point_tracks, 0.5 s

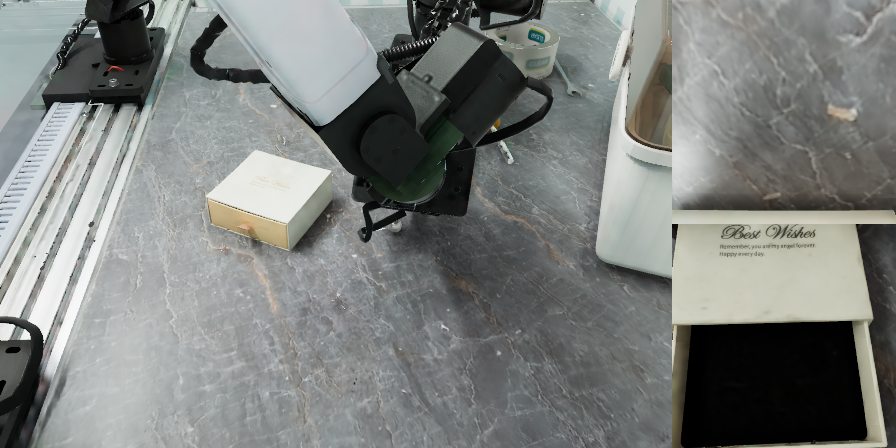R 83 -46 618, 18 -1 98, 97 15 -18, 11. L 109 -121 713, -2 76 65, 97 16 -17, 79. Camera 388, -1 -77 -64
0: (410.4, 169.6, 0.500)
1: (402.2, 177.2, 0.621)
2: (433.0, 181.4, 0.615)
10: (441.8, 21.0, 0.635)
11: (471.0, 126.7, 0.704)
12: (387.0, 115.3, 0.721)

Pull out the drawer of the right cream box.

0: (405.1, 180.2, 0.483)
1: (398.3, 186.9, 0.603)
2: (428.6, 191.0, 0.598)
10: (441.8, 21.0, 0.635)
11: (470.1, 126.6, 0.705)
12: (387.9, 115.5, 0.721)
